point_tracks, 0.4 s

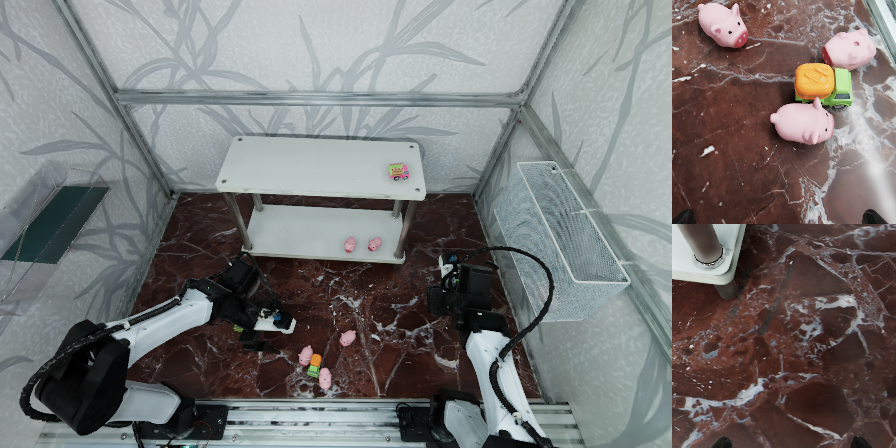R 271 175 842, -4 -6 100, 100 -5 3, 53. L -139 280 820, 65 58 50, -25 78 -58, 76. Camera 894, 0 -62 -78
0: (460.1, 305.8, 0.723)
1: (426.8, 292.1, 0.841)
2: (454.6, 290.5, 0.844)
10: (243.3, 314.2, 0.761)
11: (274.1, 354.3, 0.792)
12: (287.3, 317.1, 0.848)

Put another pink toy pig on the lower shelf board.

0: (472.6, 307.0, 0.712)
1: (436.6, 291.7, 0.830)
2: (464.7, 289.9, 0.833)
10: (252.7, 317.0, 0.761)
11: (278.5, 361.4, 0.784)
12: (295.6, 325.4, 0.841)
